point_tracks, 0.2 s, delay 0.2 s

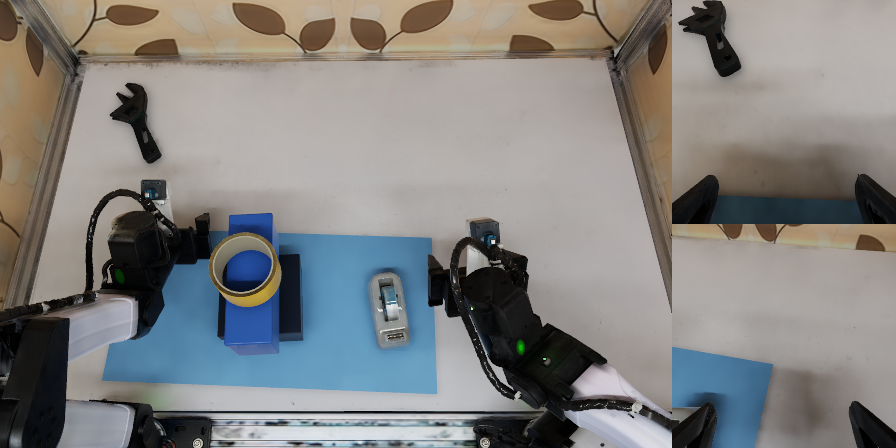R 195 52 782, -10 -54 83, 99 -13 3, 93. L -276 -7 894, 1 -51 86, 100 0 -1, 93. Camera 857, -1 -40 -92
0: (492.2, 312.2, 0.682)
1: (427.7, 263.0, 0.780)
2: (501.0, 252.9, 0.783)
10: (155.7, 259.6, 0.791)
11: (209.8, 220.2, 0.894)
12: (144.9, 220.3, 0.895)

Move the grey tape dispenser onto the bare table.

0: (468.5, 328.8, 0.660)
1: (407.8, 288.0, 0.770)
2: (482.8, 279.3, 0.771)
